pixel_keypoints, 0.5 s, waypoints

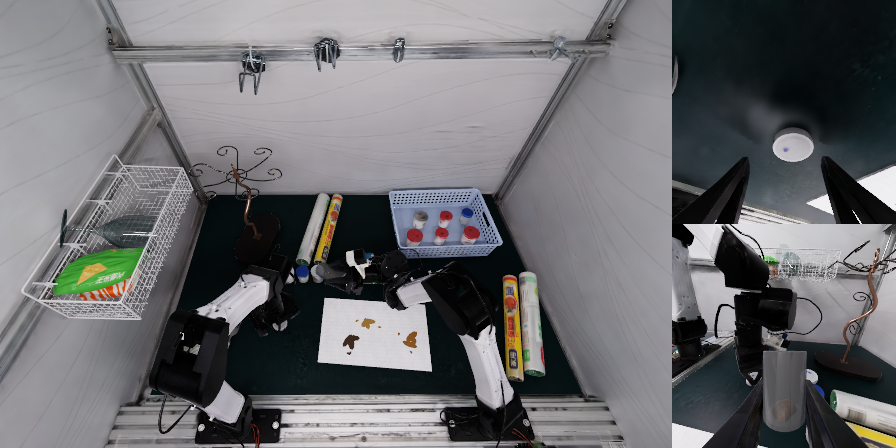R -21 141 863, -99 0 -12, -7 -82 57, 36. L -168 285 889, 0 64 77, 82 -44 37, 75. Camera 905, -1 -62 -78

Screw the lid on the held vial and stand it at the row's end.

R534574500493586505492565496 L437622523457635520431659527
